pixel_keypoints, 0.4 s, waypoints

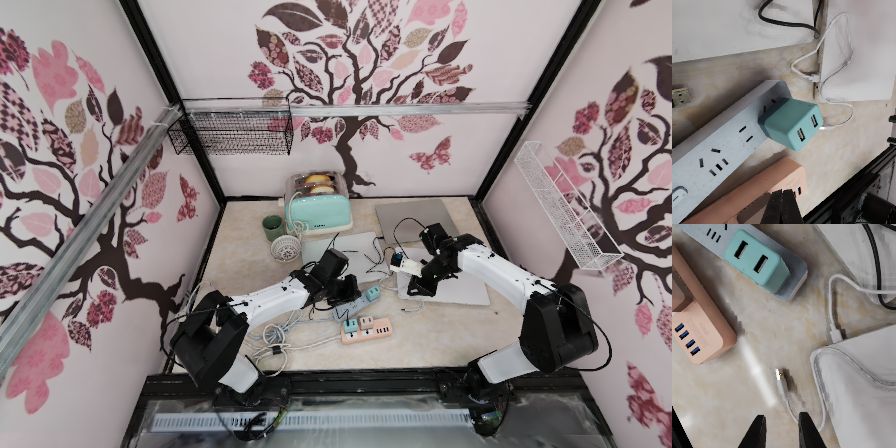R 230 202 829, -36 61 70, 41 -57 71, 21. L 66 215 829, 64 32 70, 76 -41 -50, 0. Camera 883, -1 -64 -77

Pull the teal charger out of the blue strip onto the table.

R592549567562590512555569511
